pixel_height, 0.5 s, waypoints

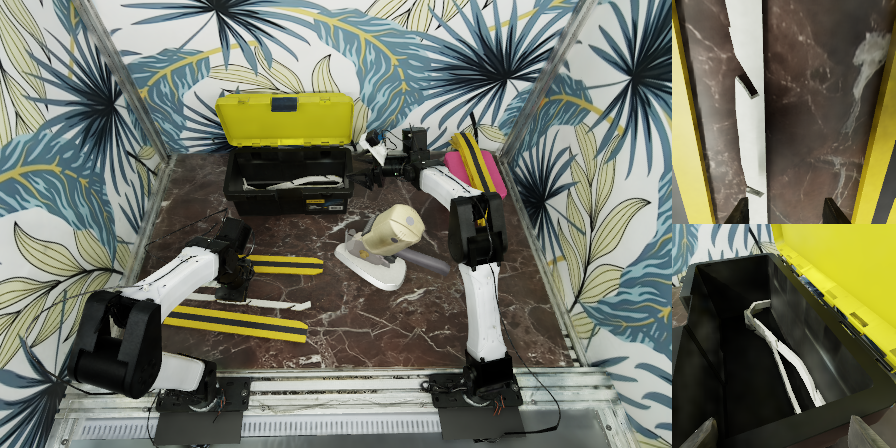R 60 749 699, -93 29 24, 27 4 96, 76. L -226 847 372, 2 99 13, 10 -13 99, 41. Camera 891, 1 83 56, 100 -1 0

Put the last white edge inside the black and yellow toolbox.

R354171128497503496500 L244301013485502501499
